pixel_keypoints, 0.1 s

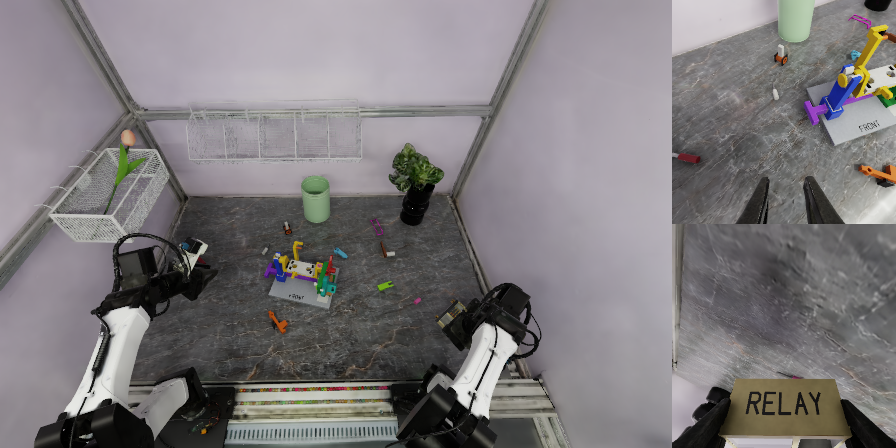R 338 269 787, 1 24 97, -76 63 -15, 80. L -348 130 787, 41 -14 90, 85 41 -33, 23. Camera 878, 0 -63 -77

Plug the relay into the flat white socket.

R637641494627614489614638507 L334592500381577498368564502
